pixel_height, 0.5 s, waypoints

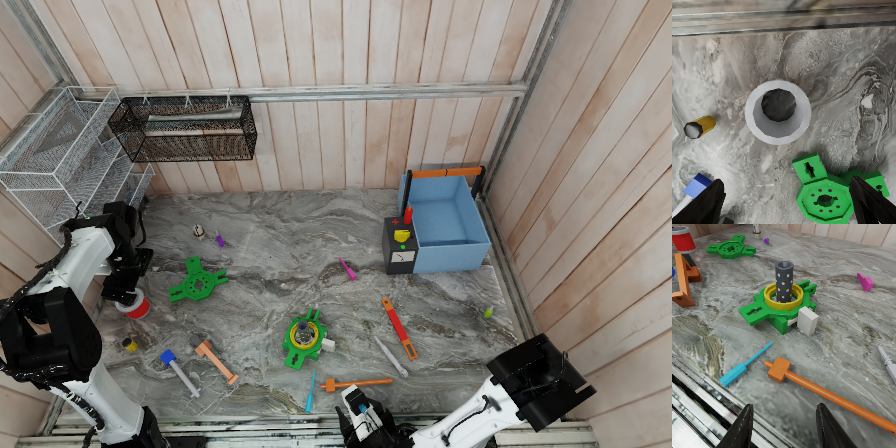R 5 828 188, -48 43 76, 84 0 54, 46. L -517 779 451, -25 97 4, 4 -3 100, 89. Camera 903, -2 78 63, 100 3 0

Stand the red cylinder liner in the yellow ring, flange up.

R349405075500500499501 L125294086497494501501
